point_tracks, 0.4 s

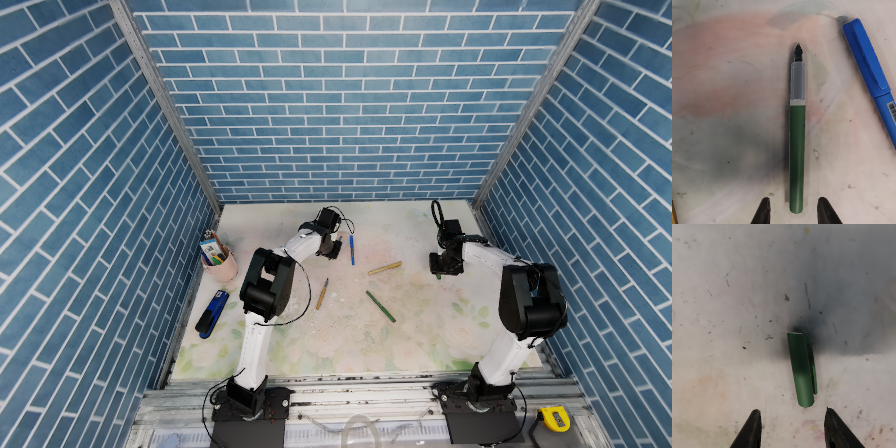R 366 163 977, 5 43 90, 100 5 -8, 35. L -23 100 1037, 16 28 95, 92 30 -24, 27. Camera 906, 0 -64 -77
0: (449.9, 259.4, 0.869)
1: (430.9, 269.5, 0.979)
2: (446.9, 270.4, 0.975)
10: (323.5, 243.8, 0.924)
11: (335.7, 252.6, 1.031)
12: (324.2, 248.6, 1.043)

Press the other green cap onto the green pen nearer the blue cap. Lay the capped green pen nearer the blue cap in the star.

0: (457.0, 260.6, 0.878)
1: (435.2, 269.6, 0.988)
2: (449.7, 268.5, 0.991)
10: (325.4, 243.6, 0.926)
11: (337.4, 252.5, 1.033)
12: (325.9, 248.6, 1.045)
